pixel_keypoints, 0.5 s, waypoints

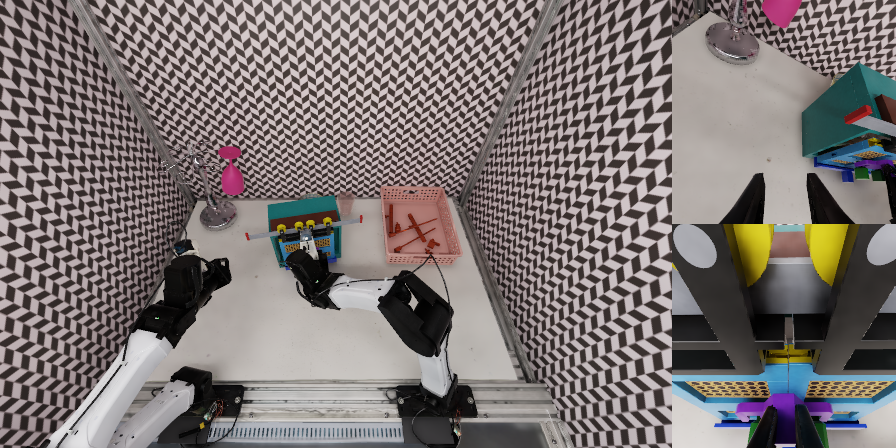R -89 85 897, -18 -43 89, 98 -15 12, 14. L -319 111 784, 1 -35 94, 88 -45 -17, 29. Camera 878, -1 -64 -77

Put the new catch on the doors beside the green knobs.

R477576512470544512476543510 L365596500393553499377566501
